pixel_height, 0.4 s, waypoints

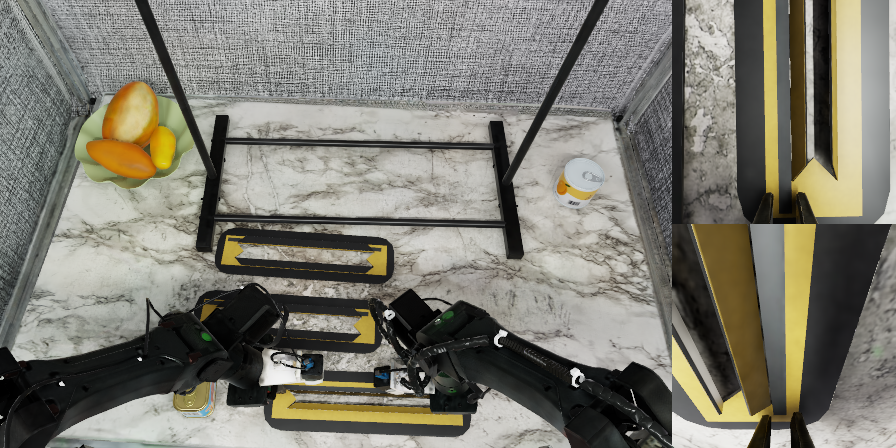R 189 873 200, 23 97 -1, 6 0 100, 12. L -89 873 210, 42 91 -2, -4 -1 -100, 12. Camera 893, 0 87 50, 100 0 0

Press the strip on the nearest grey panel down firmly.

R458386050497513508499 L279379048500500503499
